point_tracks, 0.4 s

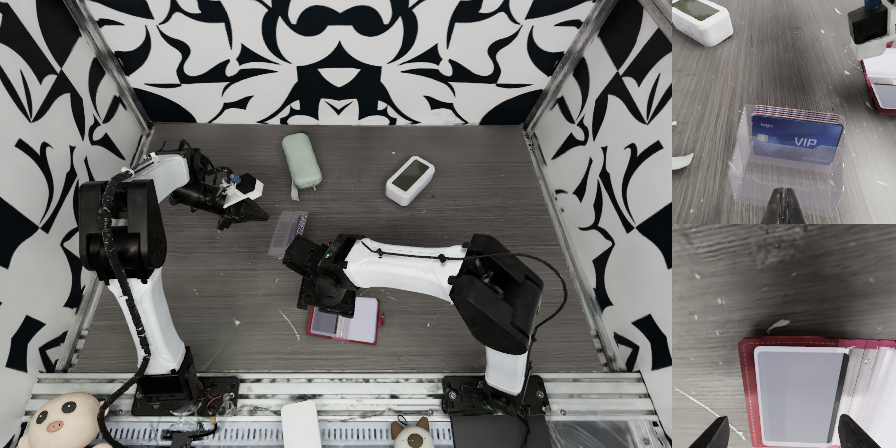R -27 178 823, -15 50 86, 98 19 7, 65. L -168 -17 870, 86 30 42, -5 85 -52, 0. Camera 839, 1 -51 -86
0: (331.4, 286.2, 0.720)
1: (304.5, 302.5, 0.820)
2: (342.8, 309.2, 0.826)
10: (210.8, 199.1, 0.820)
11: (262.2, 220.1, 0.865)
12: (263.5, 212.8, 0.875)

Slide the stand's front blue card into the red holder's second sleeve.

0: (331.0, 248.9, 0.704)
1: (298.0, 266.9, 0.799)
2: (335.6, 276.7, 0.811)
10: (210.8, 199.2, 0.820)
11: (262.2, 220.2, 0.865)
12: (263.5, 212.9, 0.875)
